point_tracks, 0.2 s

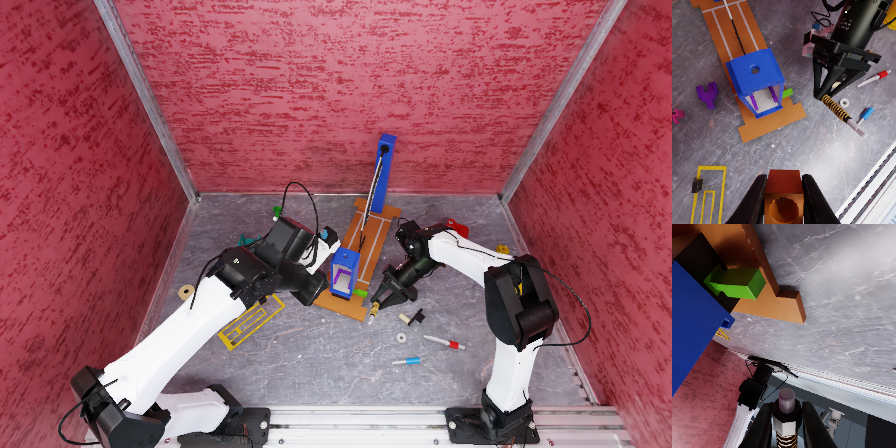R 112 204 861, -64 70 30, 72 69 -6, 19. L -36 124 722, 46 22 86, 71 50 -50, 24. Camera 893, 1 -64 -77
0: (411.5, 271.7, 0.824)
1: (373.2, 296.6, 0.862)
2: (384.1, 307.1, 0.860)
10: (287.9, 276.2, 0.618)
11: (326.6, 286.7, 0.711)
12: (313.0, 275.0, 0.733)

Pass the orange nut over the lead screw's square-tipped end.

0: (409.9, 278.5, 0.813)
1: (371.4, 305.6, 0.838)
2: (376.7, 311.8, 0.834)
10: (292.4, 288.9, 0.584)
11: (328.0, 293.4, 0.684)
12: (321.1, 288.0, 0.694)
